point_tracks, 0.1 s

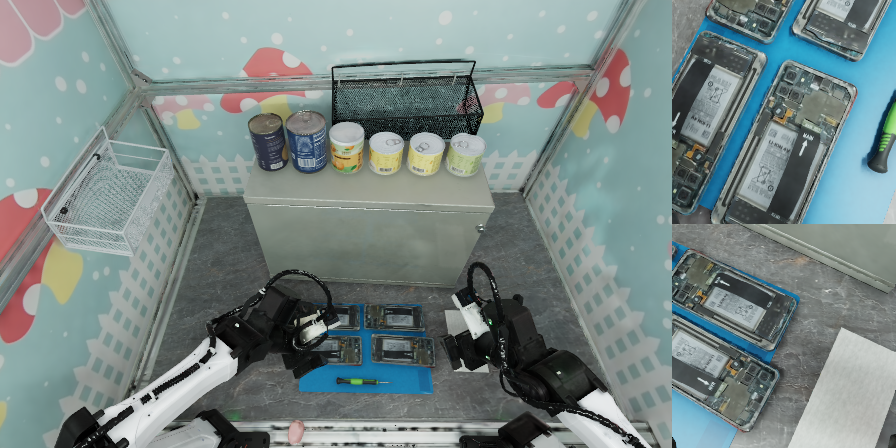R 267 232 758, -24 2 97, 92 -33 23, 92. L -48 267 802, 53 32 79, 37 75 -55, 92. Camera 908, -3 -62 -78
0: (499.0, 350.9, 0.641)
1: (438.4, 342.9, 0.745)
2: (482.2, 321.9, 0.771)
10: (280.2, 338.5, 0.708)
11: (323.3, 365.8, 0.771)
12: (306.7, 319.5, 0.833)

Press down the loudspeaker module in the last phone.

0: (499.0, 350.9, 0.641)
1: (438.2, 343.0, 0.745)
2: (482.4, 321.8, 0.771)
10: (266.1, 338.4, 0.695)
11: (319.3, 359.5, 0.752)
12: (300.3, 313.1, 0.814)
